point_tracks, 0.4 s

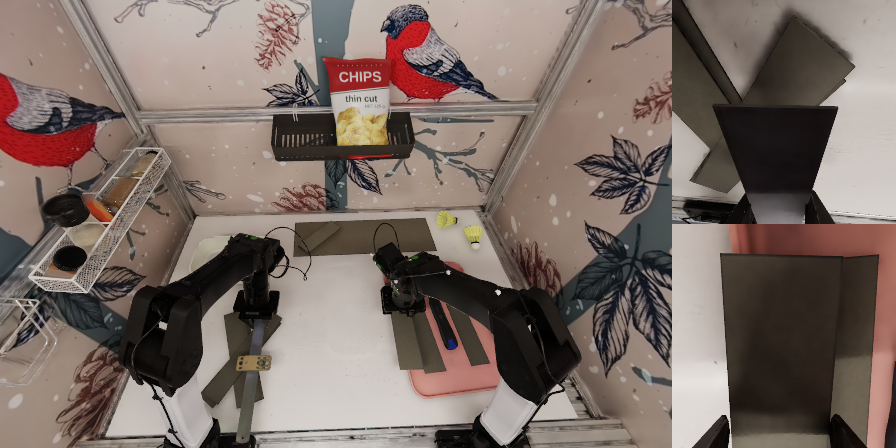R 180 233 808, 9 54 84, 99 -8 -6, 56. L -198 259 751, -8 85 53, 100 4 8, 27. Camera 811, -1 -68 -73
0: (404.8, 292.9, 0.708)
1: (386.6, 308.5, 0.811)
2: (414.1, 306.7, 0.806)
10: (256.3, 290.4, 0.687)
11: (268.8, 324.1, 0.753)
12: (250.3, 323.9, 0.749)

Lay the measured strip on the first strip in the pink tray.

0: (432.5, 292.4, 0.710)
1: (408.2, 305.9, 0.812)
2: (430.4, 302.9, 0.817)
10: (292.3, 292.7, 0.691)
11: (298.7, 326.0, 0.756)
12: (286.1, 325.9, 0.753)
